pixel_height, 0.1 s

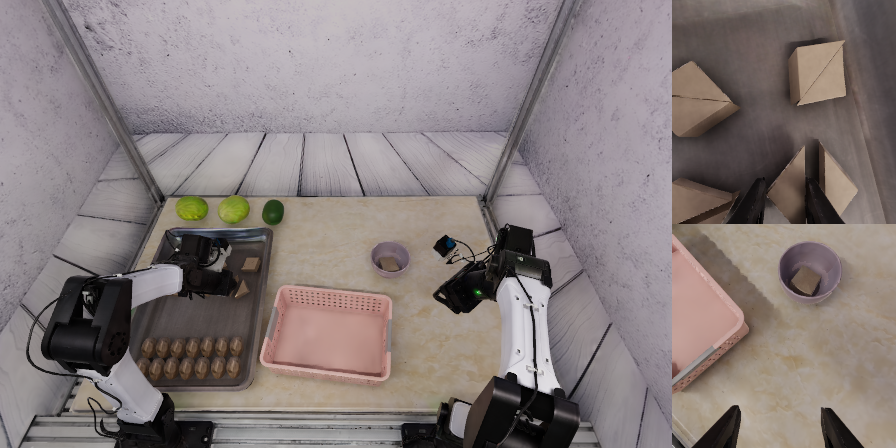R 238 697 429, -36 82 44, 78 1 63, 55. L -316 856 548, 21 87 45, 97 -13 -21, 24. Camera 887, -1 74 67, 100 2 0

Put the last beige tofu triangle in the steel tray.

R447289191500500500501 L229285027500501500499
